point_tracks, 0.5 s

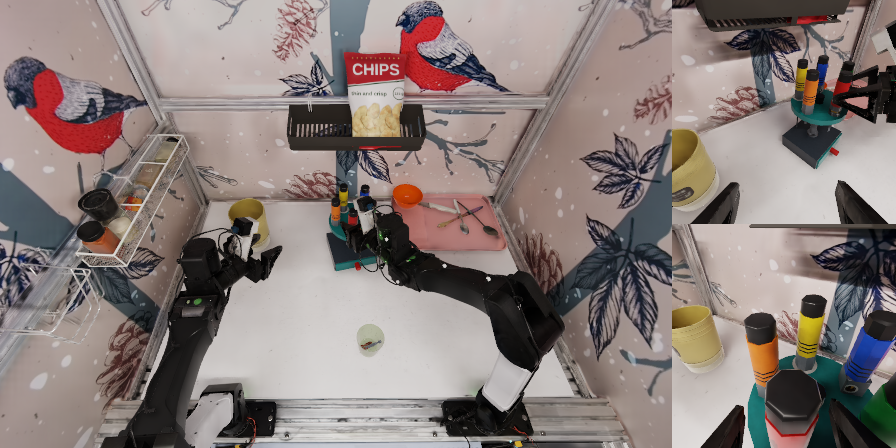R 48 -9 875, -51 -47 72, 85 -41 33, 58. L -170 50 764, 53 -44 72, 84 42 -36, 64. Camera 885, 0 -65 -76
0: (379.1, 242.6, 0.789)
1: (341.5, 226.6, 0.862)
2: (364.4, 215.3, 0.888)
10: (228.9, 271.3, 0.678)
11: (280.2, 251.9, 0.749)
12: (254.3, 236.9, 0.779)

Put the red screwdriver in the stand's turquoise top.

0: (384.5, 249.0, 0.773)
1: (345.8, 232.7, 0.848)
2: (369.0, 221.0, 0.874)
10: (228.9, 271.4, 0.678)
11: (280.4, 252.1, 0.749)
12: (254.1, 236.8, 0.780)
